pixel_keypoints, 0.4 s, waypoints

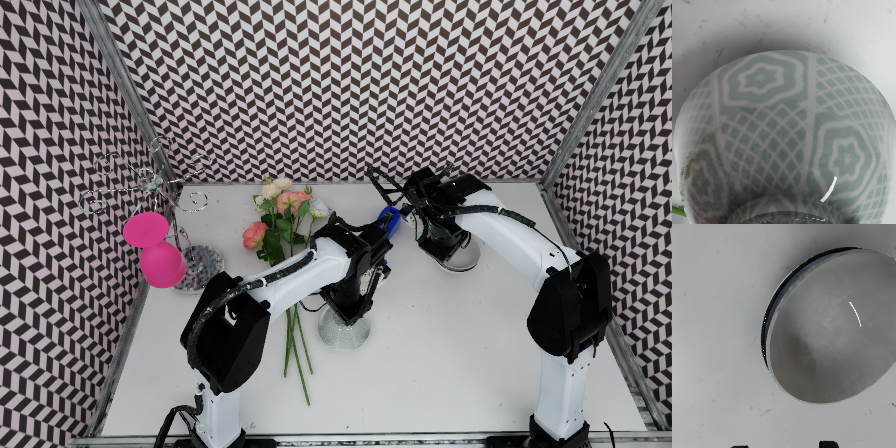R 248 56 876, 27 39 88, 65 -75 13, 25. L 19 192 839, 0 62 78, 62 61 -49, 46. Camera 873, -1 -62 -78

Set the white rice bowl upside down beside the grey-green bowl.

R607513522601554519615529520 L510596516511642527506631501
